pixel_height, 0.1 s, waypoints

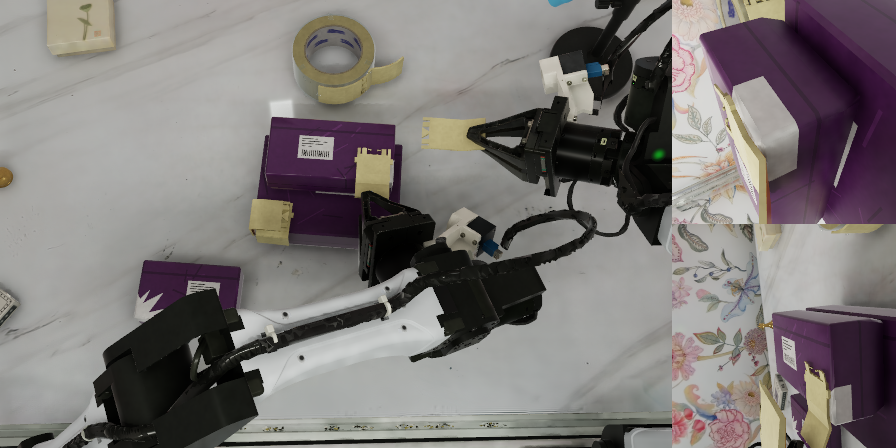R 158 679 356, -87 33 35, 32 94 -11, 2. L 39 734 291, -35 43 83, -5 87 -48, 28. Camera 851, 0 94 35, 100 0 0

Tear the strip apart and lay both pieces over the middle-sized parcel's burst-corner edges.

R478137171500500500498 L373210130502500497501
